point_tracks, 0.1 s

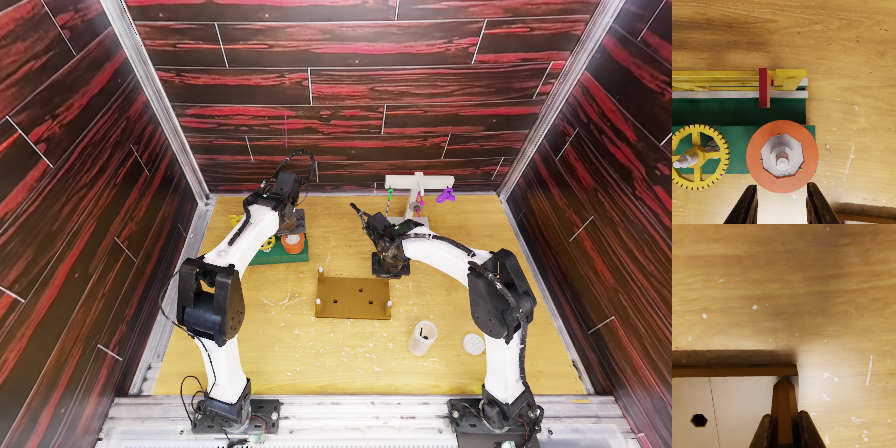R 149 148 930, 1 49 87, 100 2 -3, 17. L -136 8 923, -2 18 98, 100 -7 4, 27. Camera 885, -1 -63 -77
0: (392.4, 258.5, 0.825)
1: (380.4, 274.2, 0.931)
2: (393.0, 274.6, 0.929)
10: (283.9, 219.0, 0.805)
11: (297.7, 226.3, 0.924)
12: (281.5, 227.4, 0.923)

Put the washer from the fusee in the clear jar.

0: (386.5, 260.8, 0.821)
1: (377.6, 276.6, 0.926)
2: (384.5, 276.9, 0.925)
10: (283.8, 219.0, 0.805)
11: (297.8, 226.3, 0.924)
12: (281.3, 227.4, 0.923)
